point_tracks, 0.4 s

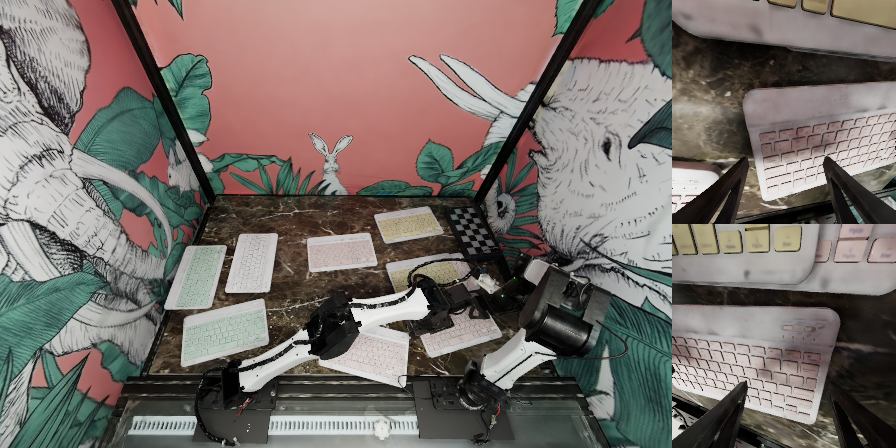R 457 280 876, -25 65 72, 94 -3 35, 80. L 276 313 847, 21 57 79, 94 -34 -1, 78. Camera 869, 1 -64 -77
0: (508.7, 295.6, 0.790)
1: (470.0, 315.8, 0.859)
2: (494.2, 311.4, 0.894)
10: (429.3, 315.3, 0.752)
11: (442.7, 322.5, 0.846)
12: (412.1, 333.2, 0.847)

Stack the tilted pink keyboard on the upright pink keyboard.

0: (507.7, 294.7, 0.795)
1: (469.5, 315.1, 0.864)
2: (493.8, 310.2, 0.898)
10: (429.9, 315.7, 0.755)
11: (443.7, 323.2, 0.848)
12: (413.2, 334.0, 0.850)
